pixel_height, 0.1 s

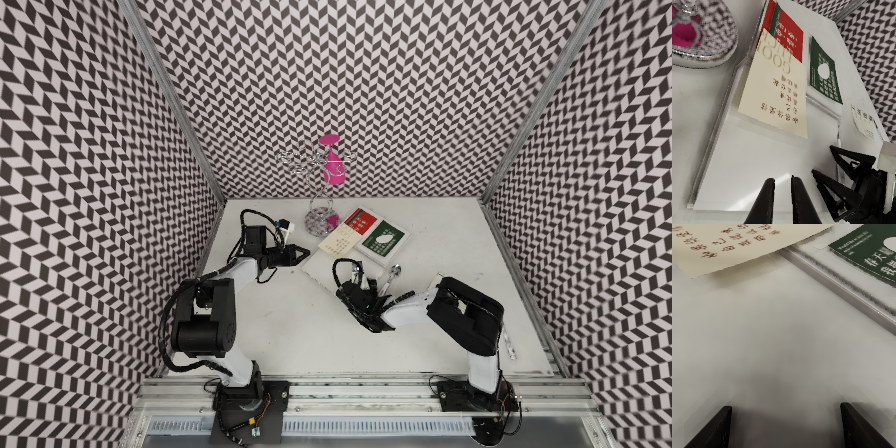R 61 856 432, -7 57 82, 99 -7 13, 65. L -112 767 496, 77 48 43, 64 -66 -40, 13. Camera 881, -1 78 63, 100 1 0

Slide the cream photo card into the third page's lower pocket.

R359287011494499497499 L306259109522500520490
